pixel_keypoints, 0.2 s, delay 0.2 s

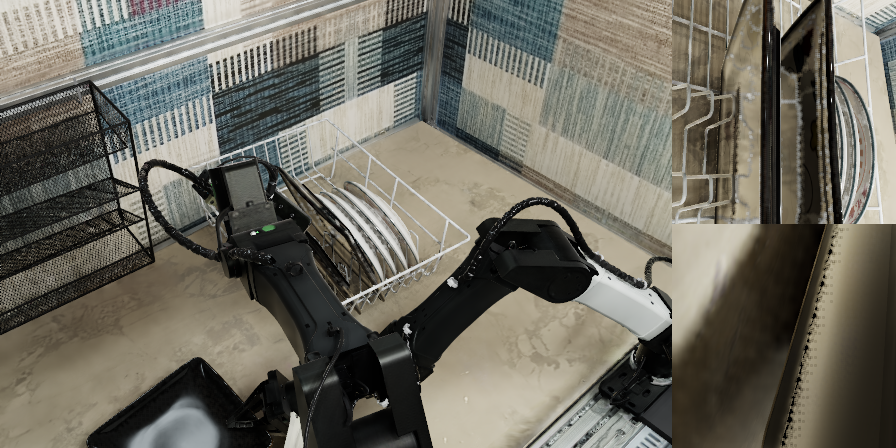R -139 282 1000, -92 37 14, -33 -51 -79, 8. L -78 1 976, 10 -15 98, 61 -77 -18, 37. Camera 910, 1 -75 -66

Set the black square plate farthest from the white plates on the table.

R479755501407798501401792507 L428533501458494503436538500
